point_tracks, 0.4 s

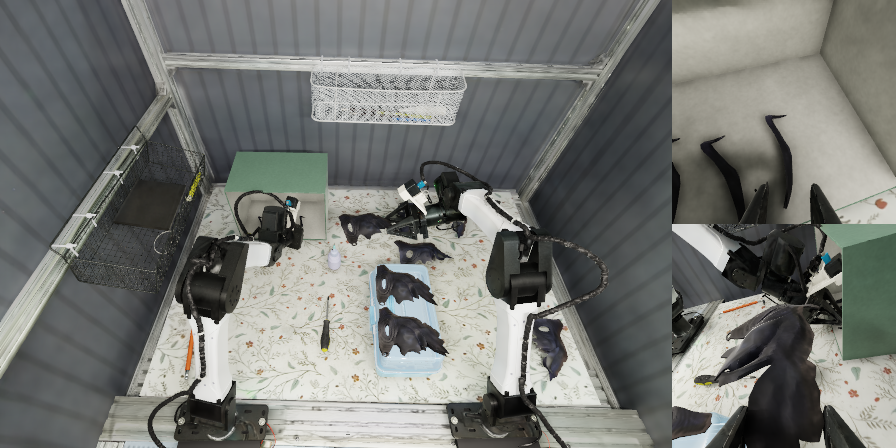R 146 1 882, -96 22 16, 0 -60 80, 46. L -128 14 1050, 26 -23 94, 95 25 -21, 24. Camera 877, 1 -62 -78
0: (435.4, 214.5, 0.862)
1: (392.0, 232.1, 0.855)
2: (388.7, 217.3, 0.908)
10: (280.1, 238.7, 0.938)
11: (302.3, 230.2, 1.046)
12: (289.7, 226.8, 1.055)

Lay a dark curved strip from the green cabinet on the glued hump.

0: (435.5, 214.4, 0.862)
1: (391.8, 230.7, 0.860)
2: (389.1, 218.4, 0.903)
10: (280.5, 237.3, 0.945)
11: (301.7, 228.5, 1.053)
12: (289.3, 225.3, 1.061)
